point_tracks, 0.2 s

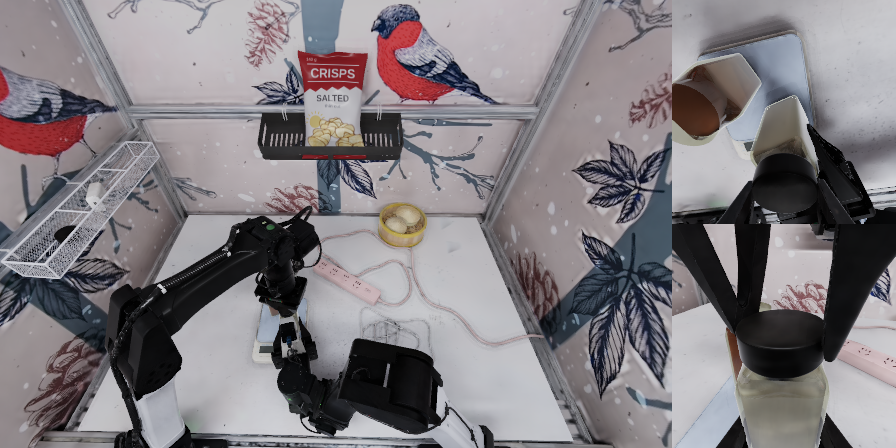R -113 253 760, -24 -64 73, 97 -20 14, 43. L -119 196 718, 0 71 70, 97 16 -16, 41. Camera 802, -1 -70 -71
0: (297.9, 372.6, 0.673)
1: (278.4, 327.8, 0.755)
2: (303.2, 321.7, 0.764)
10: (279.2, 276.5, 0.634)
11: (298.0, 309.2, 0.713)
12: (273.5, 303.9, 0.723)

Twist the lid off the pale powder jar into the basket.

0: (297.8, 372.0, 0.670)
1: (286.7, 324.9, 0.756)
2: (294.6, 323.0, 0.759)
10: (278.5, 276.0, 0.633)
11: (289.6, 305.0, 0.719)
12: (281.3, 307.4, 0.714)
